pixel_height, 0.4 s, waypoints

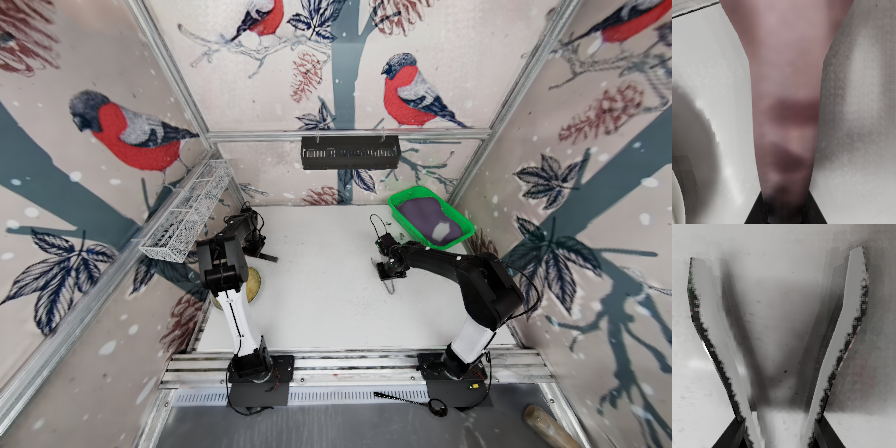R 206 778 367, -3 99 15, 98 0 18, 44. L -368 772 472, -16 99 4, 25 0 97, 21. Camera 795, -1 77 64, 100 1 0

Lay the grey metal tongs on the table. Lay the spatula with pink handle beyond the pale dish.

R386275017500500500461 L256254023500500501479
